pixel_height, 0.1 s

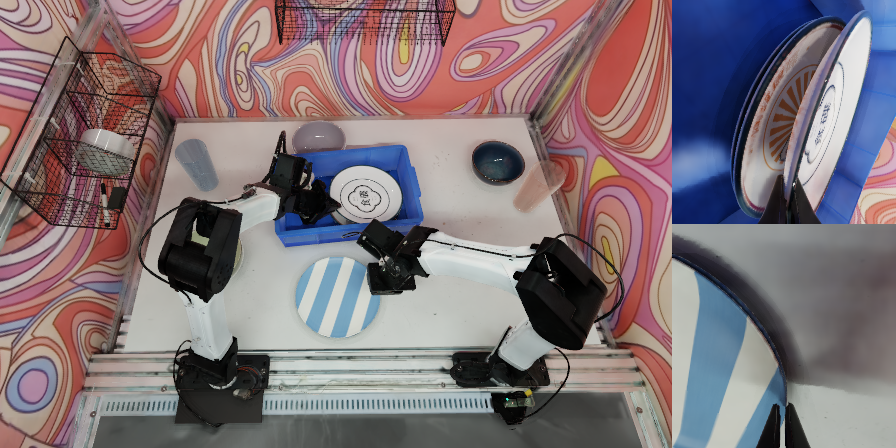R 96 861 293, -18 98 1, 98 18 9, 3. L -10 835 507, 70 66 27, 59 -75 31, 5. Camera 896, -1 88 48, 100 1 0

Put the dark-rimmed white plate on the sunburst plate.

R381289035500500500499 L335208054501496503495
